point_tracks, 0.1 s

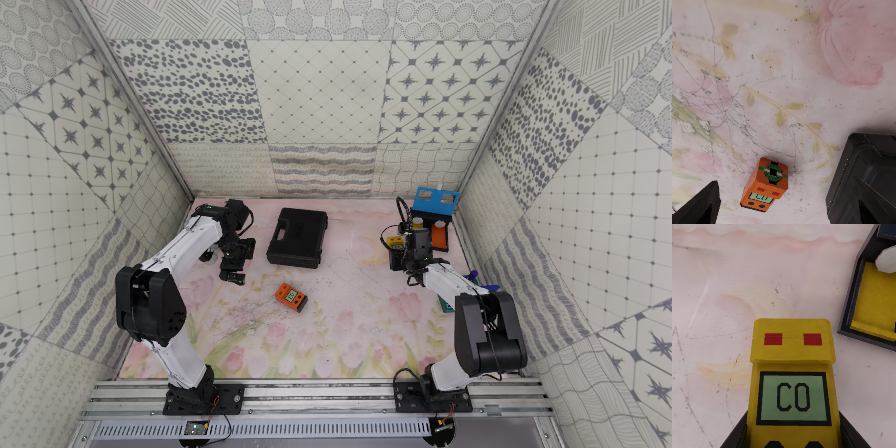R 214 107 939, -9 -3 99, 99 -8 9, 52. L -283 140 857, 5 65 76, 7 -76 64, 92. Camera 878, 1 -63 -78
0: (412.0, 261.3, 0.819)
1: (388.7, 256.3, 0.935)
2: (409.3, 254.4, 0.942)
10: (231.8, 246.6, 0.766)
11: (249.8, 254.2, 0.893)
12: (239.6, 285.5, 0.821)

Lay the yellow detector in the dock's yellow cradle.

0: (418.2, 250.5, 0.830)
1: (398.8, 245.6, 0.950)
2: (416.1, 245.9, 0.951)
10: (231.8, 246.6, 0.765)
11: (249.9, 254.1, 0.893)
12: (239.5, 285.6, 0.821)
